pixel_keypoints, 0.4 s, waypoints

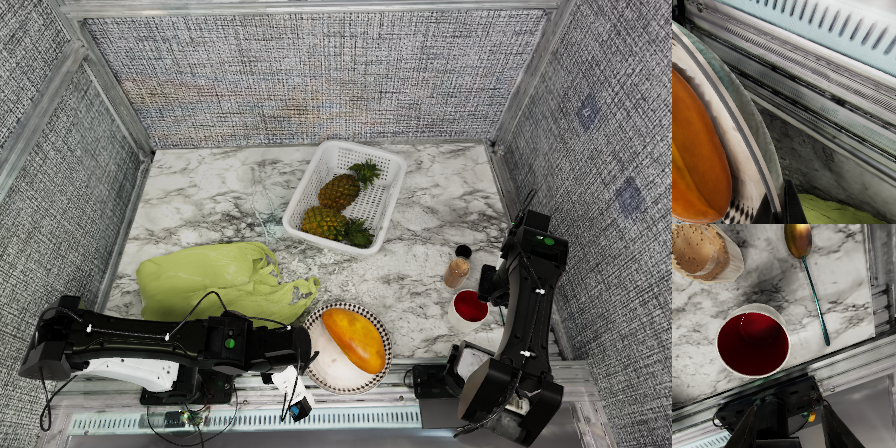R 340 163 834, 9 52 85, 94 24 -25, 44. L -69 287 825, 43 36 83, -82 53 20, 6. Camera 961, -1 -55 -84

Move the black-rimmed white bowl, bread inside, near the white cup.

R675581500643608501677622499 L474693538507708517514704514
